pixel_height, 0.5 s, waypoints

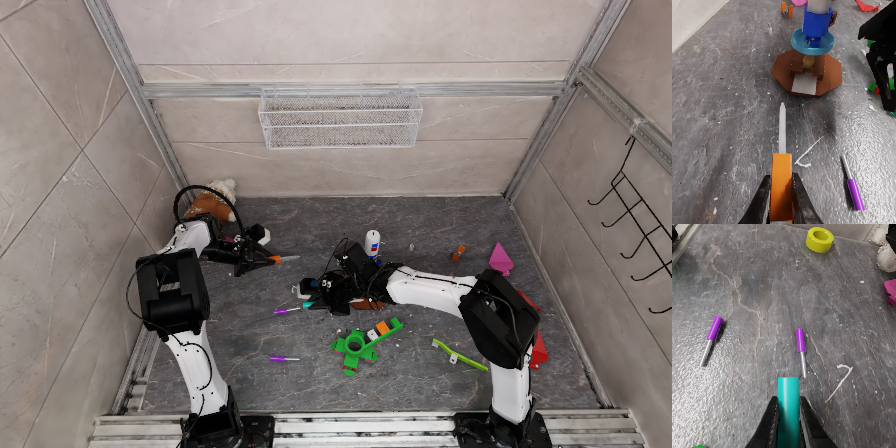R -59 797 397, -77 64 -1, -13 -14 98, 14. L -183 772 518, 85 50 15, 18 0 -98, 14. Camera 897, 0 77 64, 100 0 0

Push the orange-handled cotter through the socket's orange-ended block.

R298312056489472491486 L270260124500500500486
